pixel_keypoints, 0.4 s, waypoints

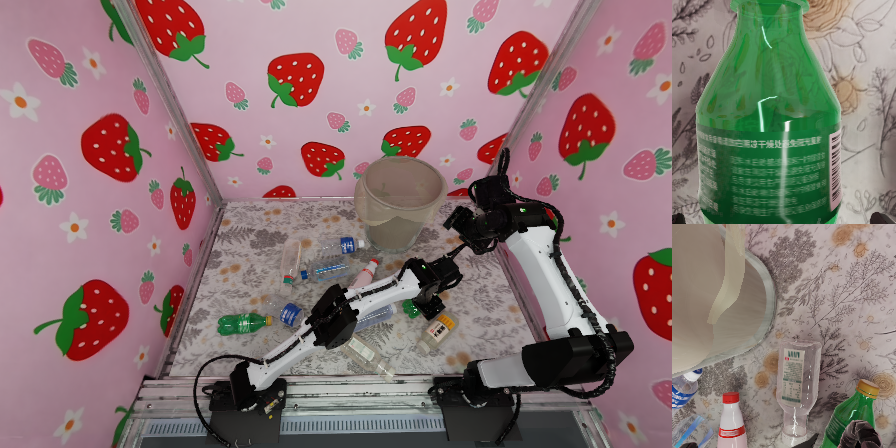R 339 26 756, -4 16 99, 76 64 -7, 74. L 272 249 871, 24 48 84, 56 64 -52, 83. Camera 883, -1 -64 -77

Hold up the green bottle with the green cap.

R645504500609498500633529500 L582603540592636538572603531
